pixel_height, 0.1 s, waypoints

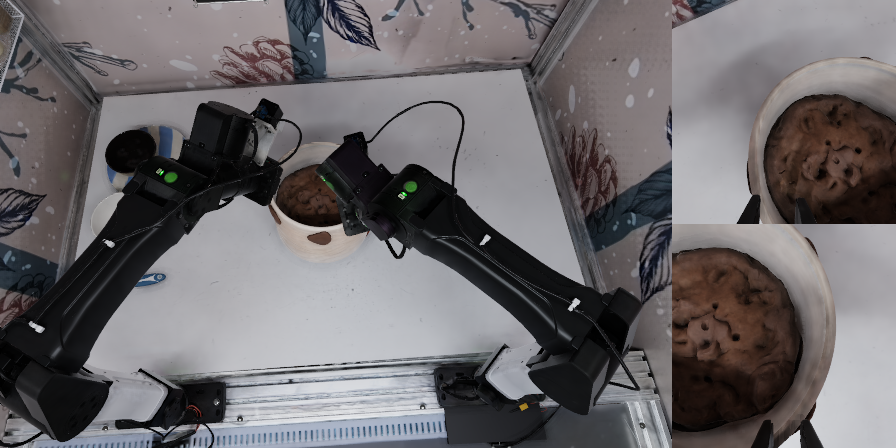R 43 635 281, -6 89 44, 96 -6 26, 14. L -120 612 339, 33 78 53, 87 -3 -50, 21. Camera 840, -1 93 36, 100 1 0

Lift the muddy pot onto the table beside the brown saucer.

R384171235508504504538 L258153219491505503533
